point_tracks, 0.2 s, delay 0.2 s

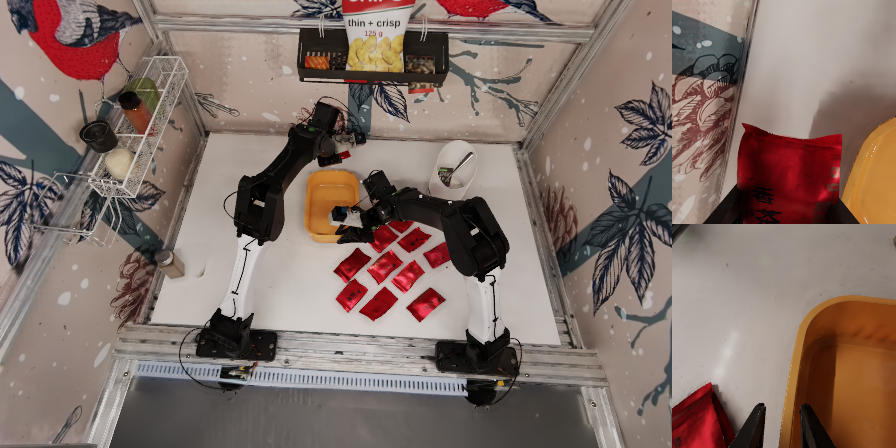R 12 37 1034, -76 45 47, -17 -84 52, 21. L -7 -225 1123, 24 -6 97, 21 98 1, 45. Camera 974, 0 -51 -86
0: (374.1, 217.8, 0.977)
1: (341.5, 243.1, 1.023)
2: (339.0, 230.9, 1.044)
10: (322.9, 145.9, 1.007)
11: (335.8, 161.9, 1.123)
12: (331.4, 141.5, 1.123)

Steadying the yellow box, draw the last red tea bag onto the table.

0: (373.9, 217.0, 0.975)
1: (341.8, 244.7, 1.017)
2: (338.3, 228.0, 1.046)
10: (322.9, 145.9, 1.007)
11: (335.7, 161.4, 1.123)
12: (331.5, 142.0, 1.123)
